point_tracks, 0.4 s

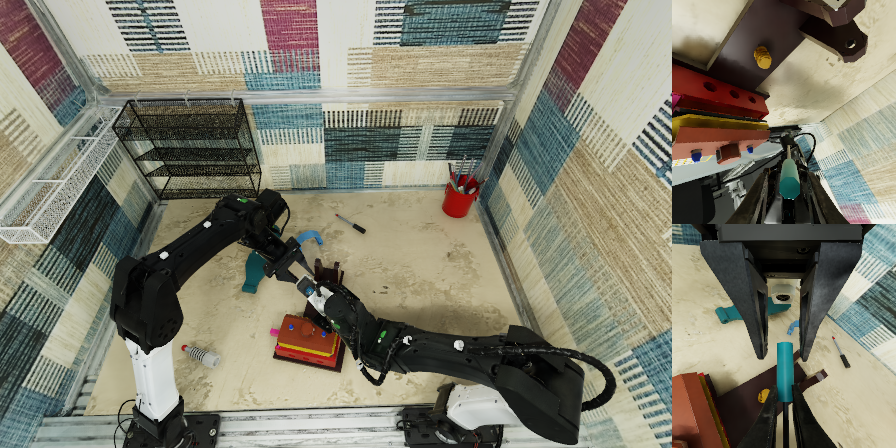R -38 157 794, -47 -35 81, 68 -73 7, 13. L -73 128 802, 66 66 36, 69 -72 7, 31. Camera 881, -2 -63 -77
0: (344.7, 320.0, 0.697)
1: (315.1, 295.6, 0.793)
2: (324.6, 285.1, 0.796)
10: (268.7, 245.6, 0.759)
11: (312.8, 269.8, 0.804)
12: (298.0, 285.5, 0.800)

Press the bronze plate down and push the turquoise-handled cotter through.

0: (344.7, 320.1, 0.697)
1: (317.0, 293.5, 0.794)
2: (322.7, 287.2, 0.795)
10: (271.7, 247.4, 0.762)
11: (315.6, 271.1, 0.807)
12: (301.2, 286.6, 0.804)
